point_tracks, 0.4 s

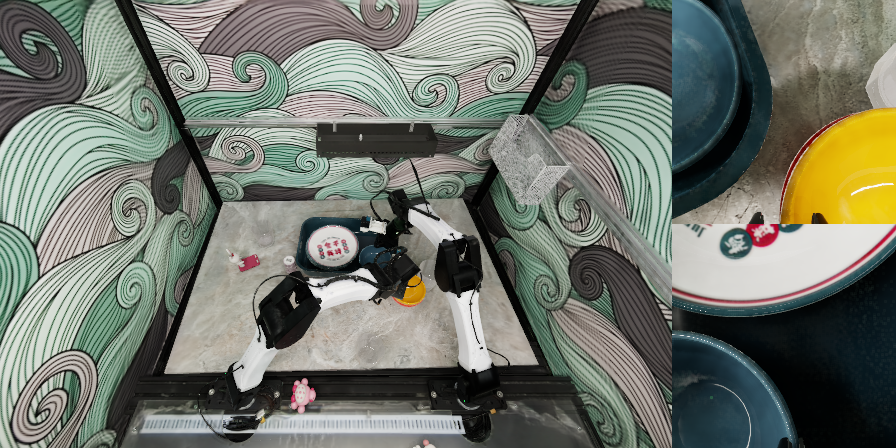R 154 78 1019, -45 55 70, 19 -71 68, 6. L 184 192 896, 29 15 94, 90 28 -32, 25. Camera 884, 0 -65 -76
0: (396.8, 227.4, 0.934)
1: (376.9, 247.4, 1.010)
2: (377.6, 242.2, 1.027)
10: (387.8, 284.3, 0.783)
11: (398.5, 284.7, 0.889)
12: (385.3, 279.9, 0.904)

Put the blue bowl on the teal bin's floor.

0: (396.9, 226.9, 0.934)
1: (376.8, 248.5, 1.004)
2: (377.8, 240.2, 1.032)
10: (387.7, 284.5, 0.782)
11: (394.9, 283.2, 0.892)
12: (389.0, 281.1, 0.899)
